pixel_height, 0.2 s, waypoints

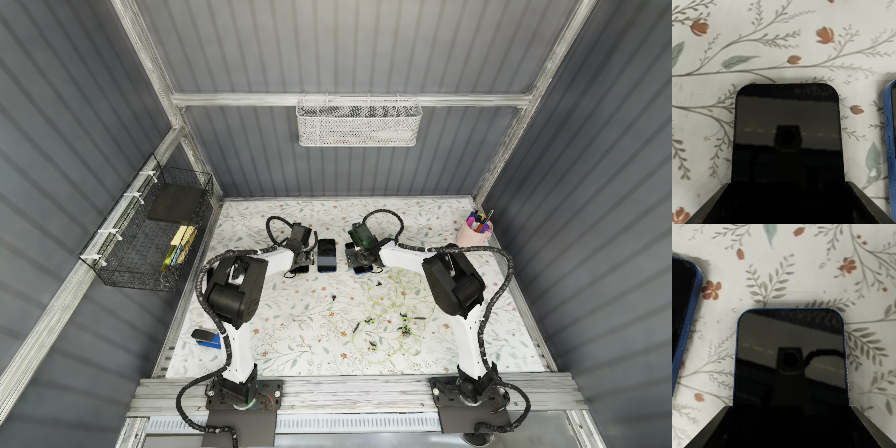R 80 871 557, -15 84 51, 96 1 26, 71. L -143 871 559, -6 83 56, 100 3 6, 71. Camera 894, 0 77 63, 100 1 0

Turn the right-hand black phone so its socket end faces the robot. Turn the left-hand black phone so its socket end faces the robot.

R359250041509521501485 L302253029506506497485
